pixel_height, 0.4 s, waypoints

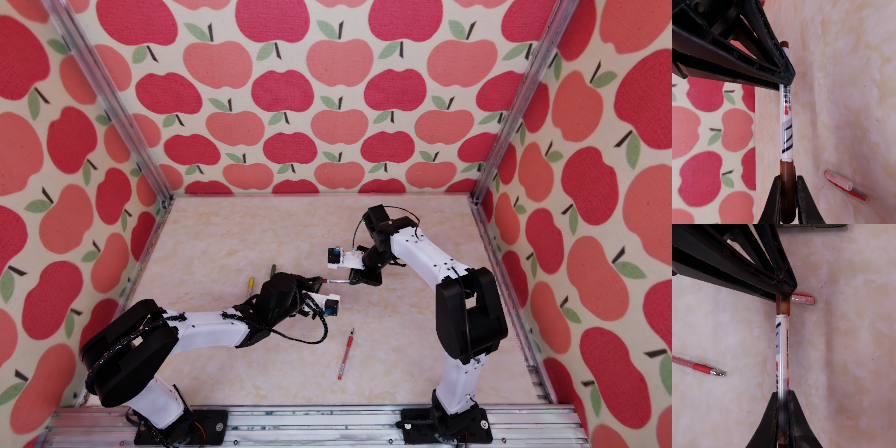R 41 777 444, -47 88 -2, 1 3 100, 9. L -53 780 439, 57 44 70, -3 86 -52, 13. Camera 886, -1 77 64, 100 1 0

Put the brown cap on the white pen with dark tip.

R344277123503495513491 L327283123502511492487
